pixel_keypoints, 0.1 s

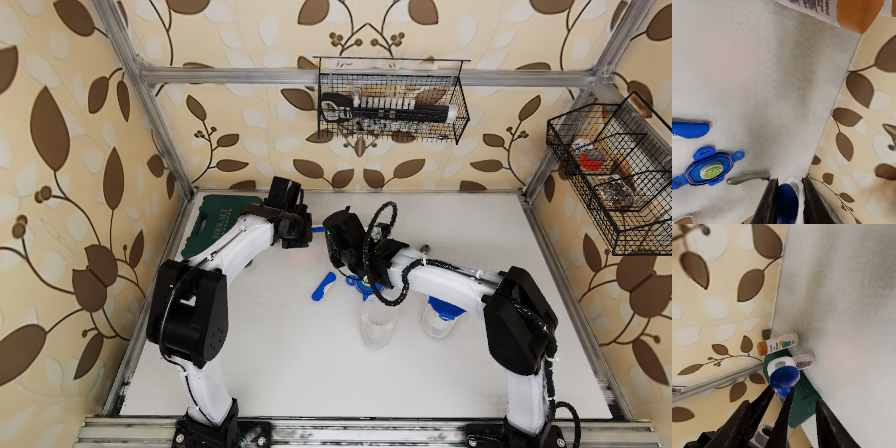R -6 22 884, -29 -27 92, 17 93 32, 45. L -72 14 934, 31 9 95, -5 -99 12, 19. Camera 885, 0 -64 -77

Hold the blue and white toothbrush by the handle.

R513545505494496493499526500 L452502500472501499473515501
